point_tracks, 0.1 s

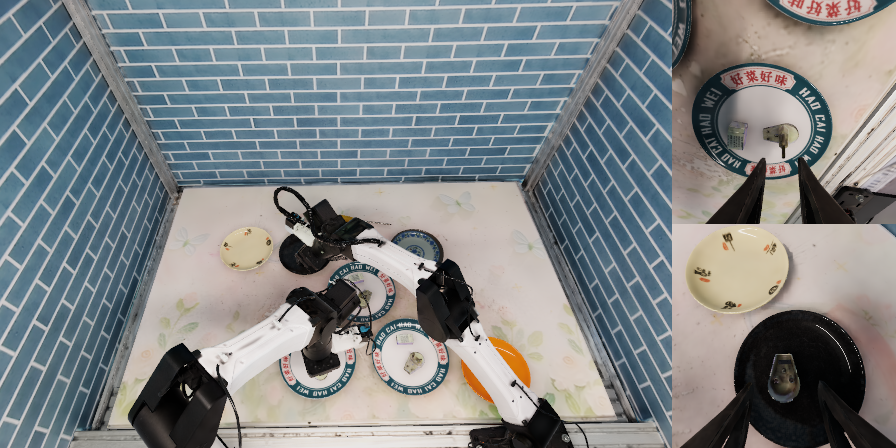R -78 81 1021, -48 25 84, 56 -65 51, 63. L -35 300 817, 2 62 78, 33 74 -59, 32. Camera 899, -1 -62 -79
0: (327.6, 244.7, 0.920)
1: (298.2, 264.2, 1.000)
2: (316.6, 243.2, 1.042)
10: (316.5, 340.3, 0.723)
11: (323.6, 372.4, 0.802)
12: (316.4, 349.7, 0.833)

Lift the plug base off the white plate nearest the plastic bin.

0: (327.2, 244.5, 0.920)
1: (297.9, 263.6, 1.001)
2: (316.1, 242.7, 1.043)
10: (317.0, 341.1, 0.729)
11: (324.6, 372.0, 0.809)
12: (317.5, 349.4, 0.839)
